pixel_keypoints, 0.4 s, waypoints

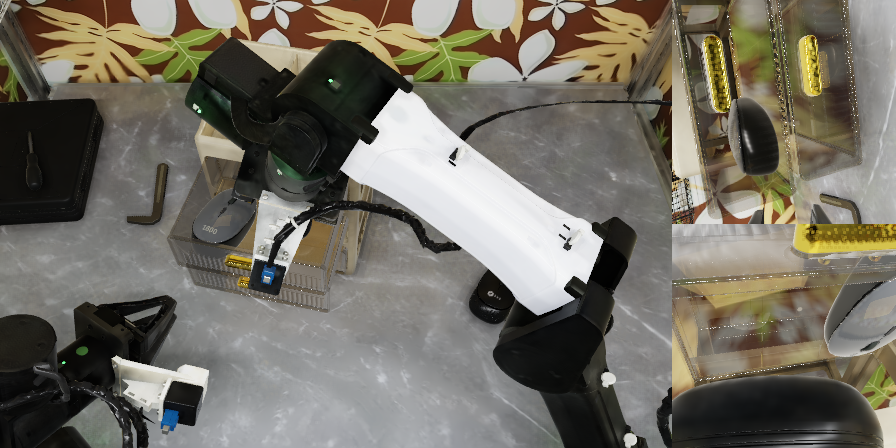R -52 -35 646, -15 15 98, -96 -26 -11, 62. L -188 96 639, 51 -42 75, -20 79 58, 20. Camera 779, 0 -57 -82

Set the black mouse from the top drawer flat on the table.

R464409492489459494421430494 L237733499328648498329613502
